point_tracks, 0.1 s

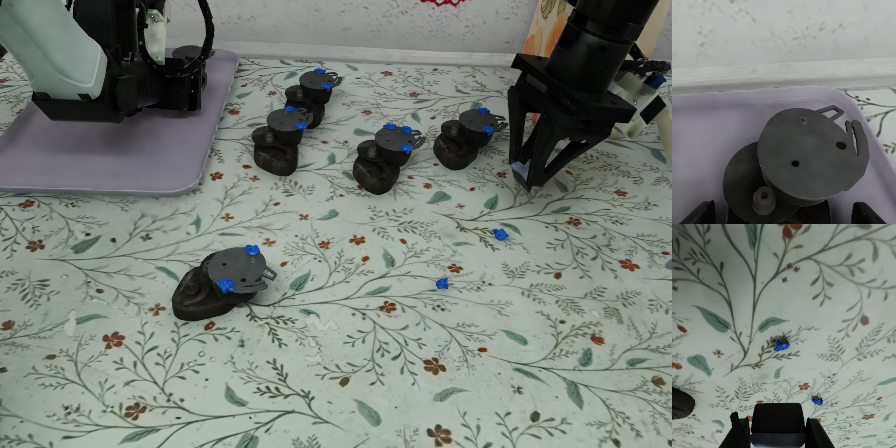R 191 -60 568, -25 78 57, 34 62 -71, 29. L -229 -209 828, 16 -30 94, 99 12 -13, 72. Camera 413, 3 -76 -65
0: (593.0, 44.8, 0.500)
1: (517.0, 149.2, 0.585)
2: (545.9, 176.6, 0.551)
10: (134.6, 84.1, 0.716)
11: (206.1, 80.3, 0.822)
12: (144.6, 74.9, 0.834)

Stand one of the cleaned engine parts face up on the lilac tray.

0: (592.9, 44.9, 0.500)
1: (525.1, 157.1, 0.575)
2: (536.9, 168.3, 0.561)
10: (122.3, 83.5, 0.689)
11: (199.6, 87.1, 0.797)
12: (136.6, 80.9, 0.811)
